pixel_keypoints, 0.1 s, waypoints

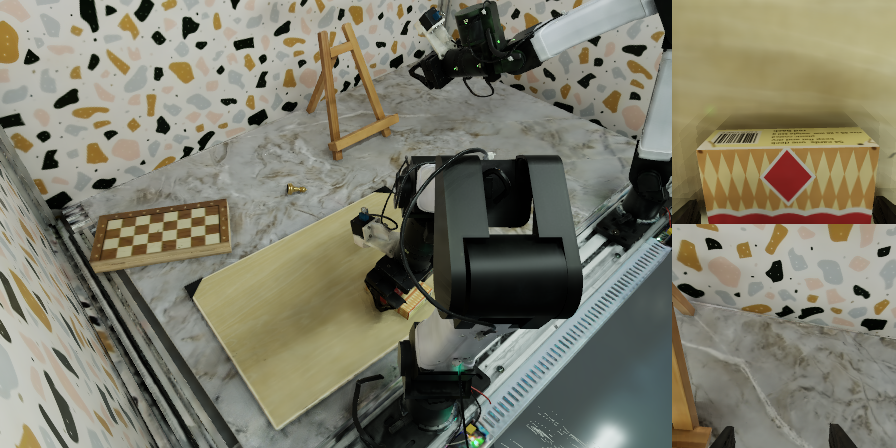R 191 -351 1036, -54 -22 81, 72 -61 32, 50. L 104 106 771, -14 63 77, 68 -50 53, 89. Camera 637, 0 -72 -70

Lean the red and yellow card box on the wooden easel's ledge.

R626260500574277498596251501 L583533499580571496545622505
